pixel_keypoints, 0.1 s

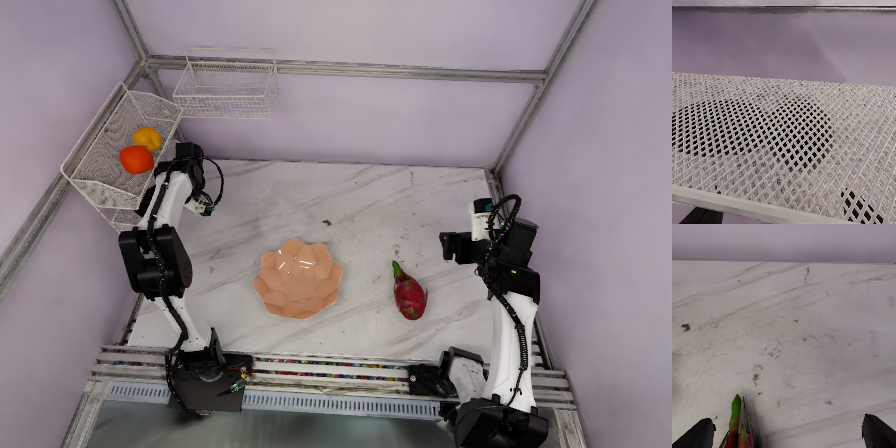R 303 28 854, -19 -34 92, 98 -6 18, 85. L -489 -67 976, -74 22 63, -14 87 -47, 66. Camera 975, 1 -56 -83

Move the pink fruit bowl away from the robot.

R626543552575531528604530555 L358443464326481455338438461
